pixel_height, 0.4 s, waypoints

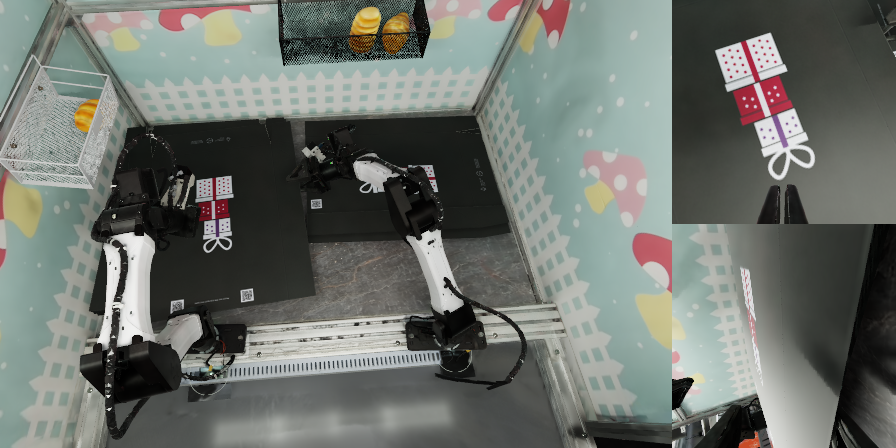R -105 901 596, -91 37 -17, 37 93 4, 56. L -330 767 410, 12 85 52, 98 -1 -21, 0. Camera 965, 1 89 46, 100 -1 0

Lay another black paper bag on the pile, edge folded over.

R295184057501501498501 L192217199500500500501
